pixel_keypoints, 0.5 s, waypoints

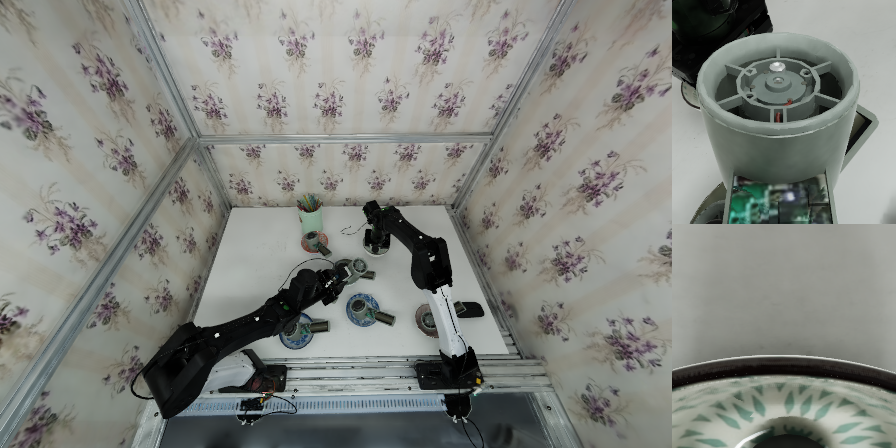R 169 96 1047, 3 51 86, 99 10 -9, 47. L 16 178 802, 69 -23 69, 52 82 -25, 36. Camera 896, 1 -65 -76

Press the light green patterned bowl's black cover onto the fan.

R542516511533535508545537509 L478603500506584505503576494
